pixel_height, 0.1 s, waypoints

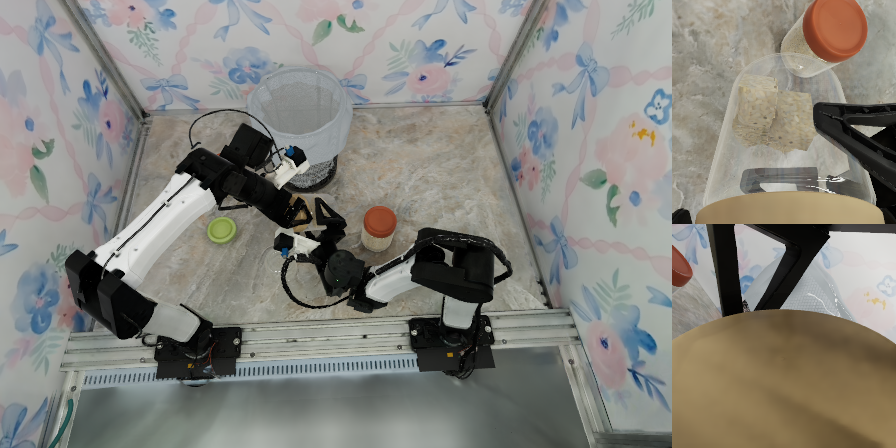R -53 746 421, -35 -6 93, 56 -81 16, 83. L -85 714 413, 56 82 12, 64 -34 -69, 92. Camera 938, 1 88 47, 100 -1 0

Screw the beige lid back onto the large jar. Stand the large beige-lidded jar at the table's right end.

R311212193499503502487 L284211241493493498501
